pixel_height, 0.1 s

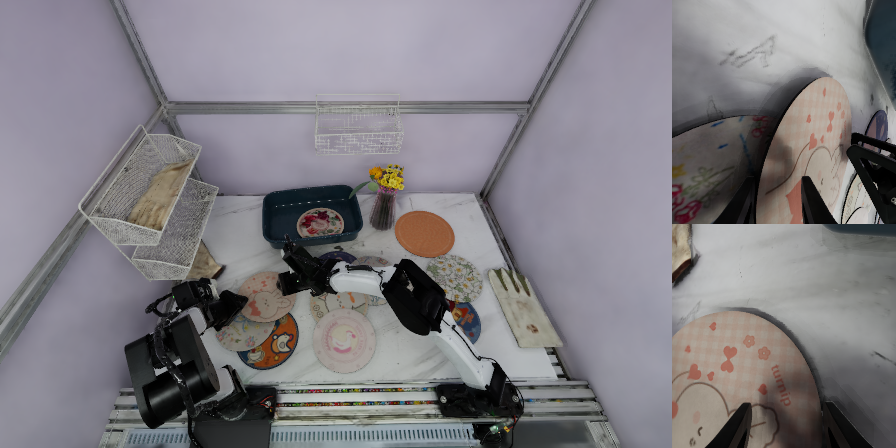R -155 853 461, -57 76 30, 77 38 51, 50. L -282 844 386, 34 73 59, 63 -65 43, 29. Camera 877, 0 77 64, 100 0 0

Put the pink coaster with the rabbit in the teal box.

R286286016497497501499 L249298050517510477494
